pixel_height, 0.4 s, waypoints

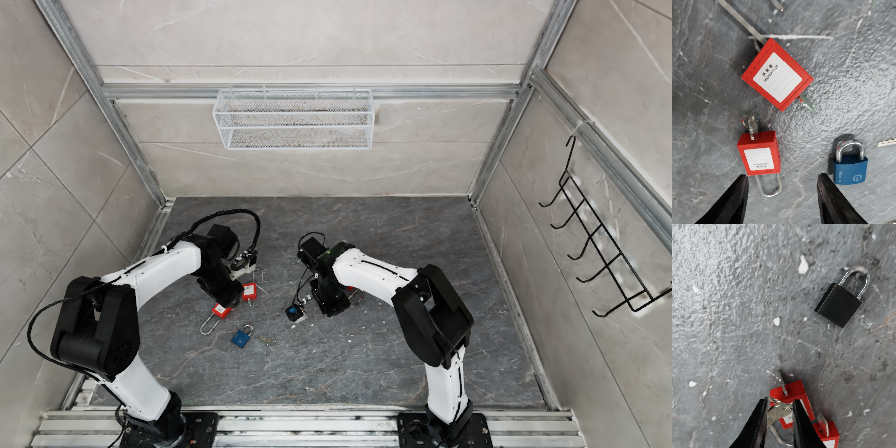R -25 814 398, -11 99 5, -50 -9 86, 16. L -293 805 420, 1 100 3, 79 1 -61, 52. Camera 880, 0 76 65, 100 0 0

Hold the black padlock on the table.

R328291116510509534486 L247299084497533502501
